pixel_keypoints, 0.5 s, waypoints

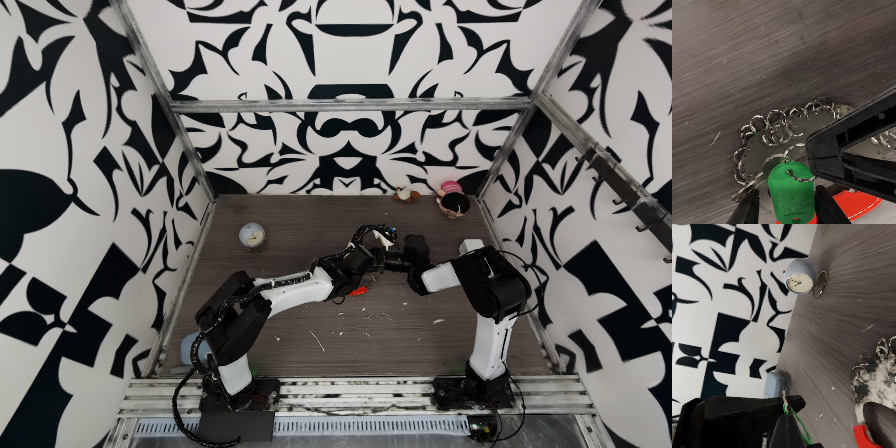R 64 103 884, -97 -9 22, 17 37 91, 1. L 28 136 886, 5 -6 100, 93 36 -3, 32. Camera 885, 1 -62 -78

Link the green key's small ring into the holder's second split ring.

R570556495531548502532550493 L509584457521574462501567464
